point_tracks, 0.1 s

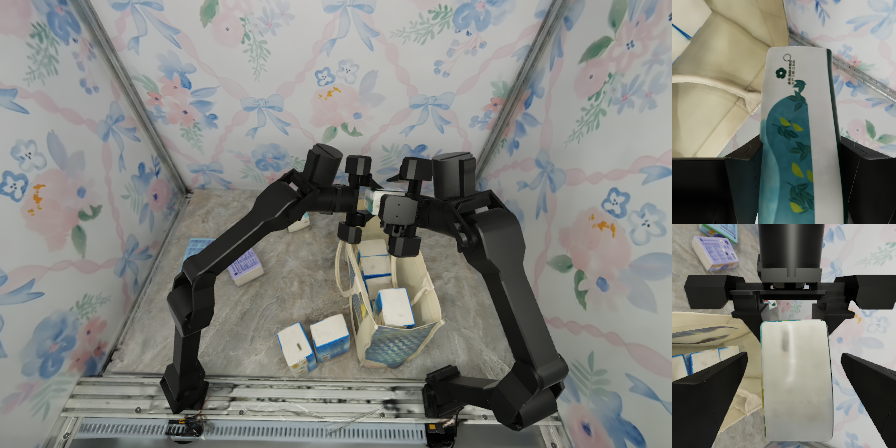R 111 -45 617, -46 -22 86, 12 -98 -18, 86. L 99 -53 672, 84 0 54, 11 -98 -18, 39. Camera 867, 1 -63 -77
0: (430.7, 213.3, 0.514)
1: (384.8, 227.2, 0.627)
2: (392.4, 177.4, 0.608)
10: (335.1, 198.8, 0.608)
11: (381.2, 188.3, 0.667)
12: (377.6, 213.7, 0.678)

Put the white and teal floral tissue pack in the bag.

0: (430.1, 213.2, 0.517)
1: (385.7, 218.0, 0.626)
2: (390.7, 186.8, 0.614)
10: (335.1, 198.9, 0.608)
11: (380.0, 196.8, 0.670)
12: (378.8, 205.4, 0.674)
